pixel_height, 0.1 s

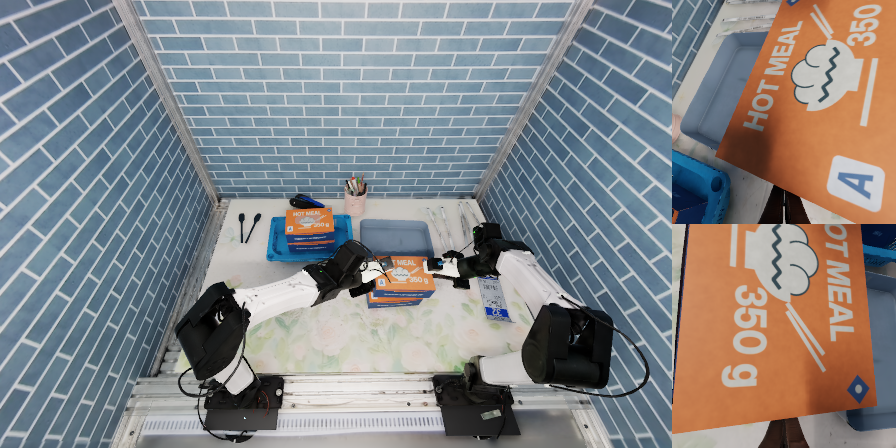R 299 732 416, -59 78 23, 0 -28 96, 0. L 108 724 416, 60 65 47, 30 35 -88, 0. Camera 876, 0 76 65, 100 -1 0

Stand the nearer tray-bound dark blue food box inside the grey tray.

R429266144500500501500 L375267146499503498500
